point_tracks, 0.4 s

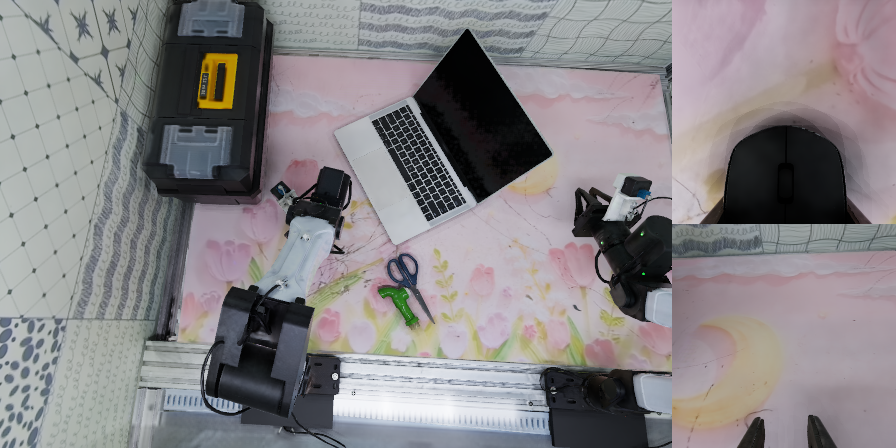R 523 -62 801, -3 -78 63, 100 1 6, 27. L -56 17 837, -18 7 98, 73 -66 18, 57. Camera 836, 0 -24 -97
0: (615.2, 240.7, 0.725)
1: (576.2, 194.2, 0.800)
2: (598.0, 194.4, 0.802)
10: (317.8, 228.7, 0.719)
11: (323.4, 220.0, 0.844)
12: (297.3, 243.6, 0.830)

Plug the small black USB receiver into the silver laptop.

0: (609.7, 253.2, 0.702)
1: (568.0, 200.7, 0.761)
2: (592.3, 195.2, 0.756)
10: (318.5, 227.2, 0.691)
11: (323.0, 220.0, 0.815)
12: (299.9, 240.7, 0.804)
